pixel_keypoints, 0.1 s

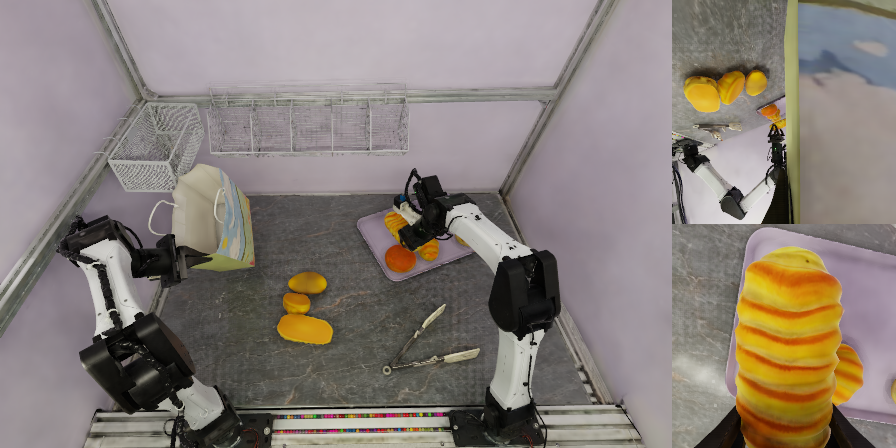R 217 44 958, -17 34 93, 84 -45 31, 55. L -299 79 752, 65 2 76, -25 -94 24, 2. Camera 881, 0 -64 -77

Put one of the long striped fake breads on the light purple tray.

R597492517571517519585507511 L313557500369547499371557501
